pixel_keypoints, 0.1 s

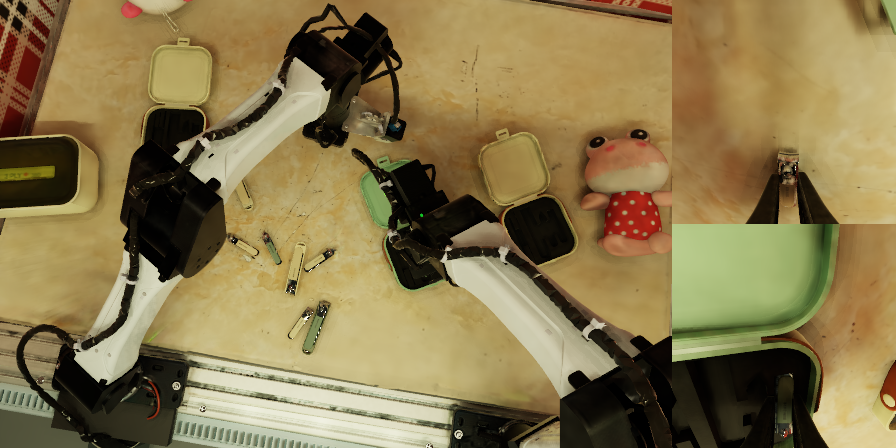R 167 39 731, 24 10 96, 90 -39 -19, 11. L -5 -168 778, 2 7 100, -28 96 -6, 11. Camera 750, 0 -18 -98

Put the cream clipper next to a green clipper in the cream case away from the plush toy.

R601530500597540499609533501 L495318499495362500499343499
